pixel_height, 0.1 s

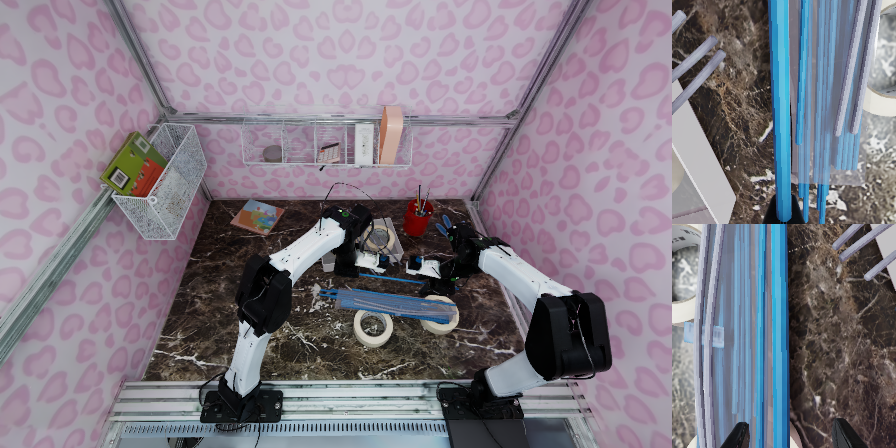R 260 758 396, -49 87 7, 15 0 99, 45. L 48 742 422, 17 98 -4, -14 -1 -99, 1. Camera 871, 0 77 64, 100 0 0

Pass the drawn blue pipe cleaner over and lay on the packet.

R422285113500500500499 L354275120502502501499
